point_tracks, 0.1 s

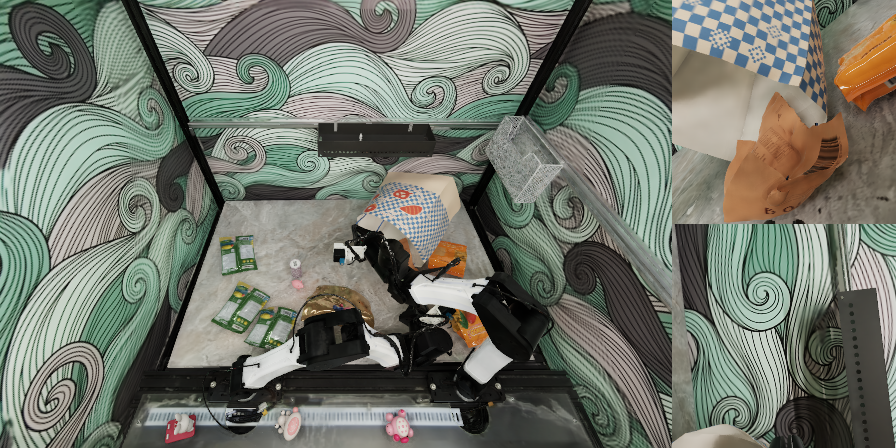R 60 14 833, -46 -65 60, 11 -72 -69, 3. L 253 231 847, 17 -66 73, 77 55 32, 6. Camera 887, 0 -65 -76
0: (377.5, 256.9, 0.761)
1: (355.1, 231.2, 0.841)
2: (356.3, 225.8, 0.825)
10: (419.5, 335.4, 0.759)
11: (420.3, 300.2, 0.851)
12: (414.6, 296.3, 0.843)

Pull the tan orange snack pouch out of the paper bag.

0: (377.6, 257.2, 0.761)
1: (355.6, 231.2, 0.842)
2: (356.6, 226.5, 0.828)
10: (421.2, 327.6, 0.777)
11: (421.5, 293.6, 0.868)
12: (416.0, 290.0, 0.860)
